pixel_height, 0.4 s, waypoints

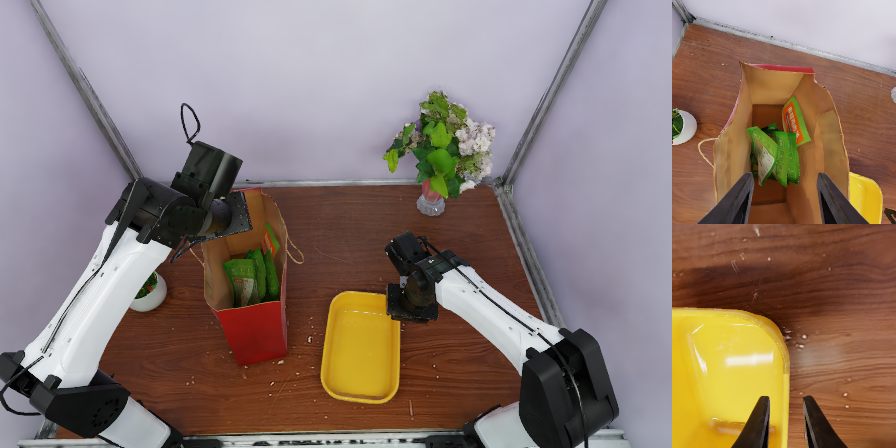R 141 783 366, -9 99 14, 99 10 -8, 28. L -202 549 448, -1 79 61, 97 -14 20, 51. Camera 886, -1 78 62, 100 1 0

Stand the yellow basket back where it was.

R402314102500500500501 L228214347503499499501
